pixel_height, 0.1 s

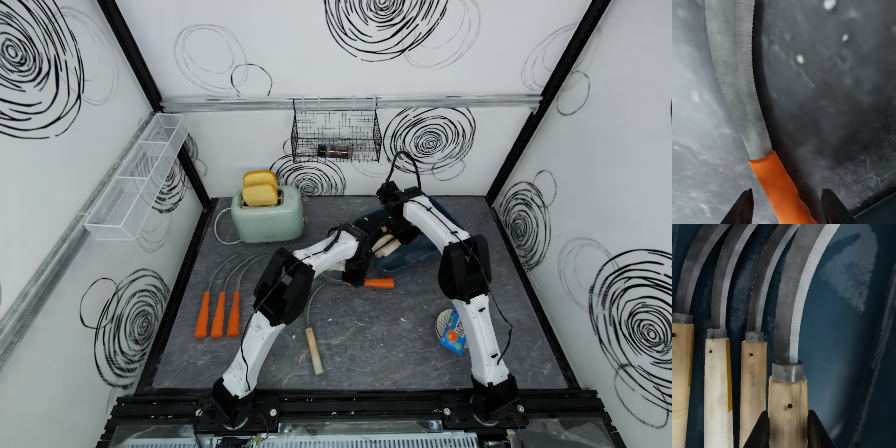R 228 801 616, 26 94 23, 63 2 -77, 21. L 69 854 491, 10 99 8, 30 -11 95, 40. Camera 883, 0 76 65, 100 0 0

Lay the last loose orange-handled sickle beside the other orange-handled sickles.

R401245038498500500479 L357281015500500502501
